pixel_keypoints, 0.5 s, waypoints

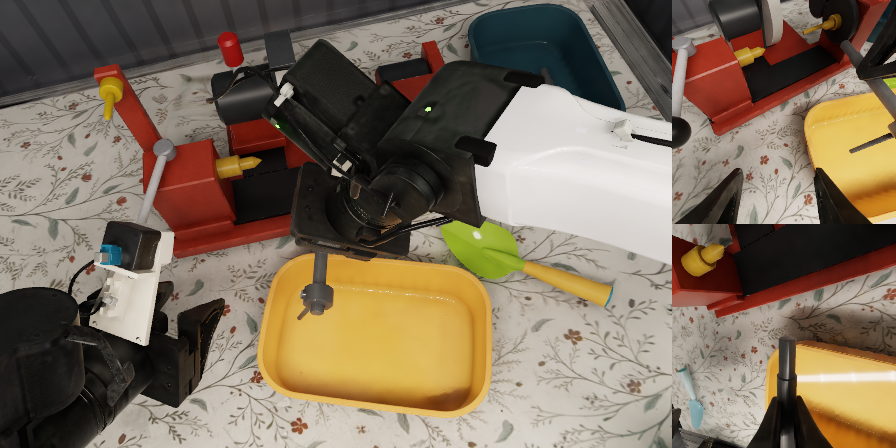R -10 10 529, -31 25 92, 94 21 27, 12. L -141 74 504, 34 -39 86, 93 26 -25, 55. Camera 625, -8 -47 -88

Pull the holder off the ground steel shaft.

R532480466465484473483500470 L281789499409645447345599451
